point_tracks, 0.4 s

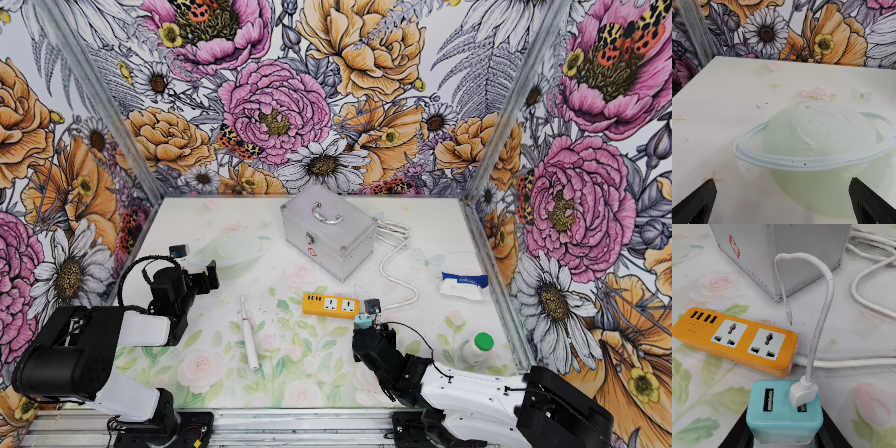R 72 261 838, -22 -27 94, 97 -11 20, 41. L -394 120 923, -10 -46 88, 99 -10 6, 94. Camera 868, 1 -65 -76
0: (380.3, 355.8, 0.726)
1: (352.6, 327.7, 0.832)
2: (375.3, 323.6, 0.844)
10: (183.2, 294.1, 0.817)
11: (216.8, 264.2, 0.926)
12: (175.8, 268.6, 0.919)

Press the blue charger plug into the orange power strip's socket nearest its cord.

0: (374.3, 349.6, 0.730)
1: (355.4, 307.4, 0.823)
2: (373.0, 310.0, 0.836)
10: (183.2, 294.1, 0.817)
11: (216.8, 264.2, 0.926)
12: (175.7, 268.5, 0.919)
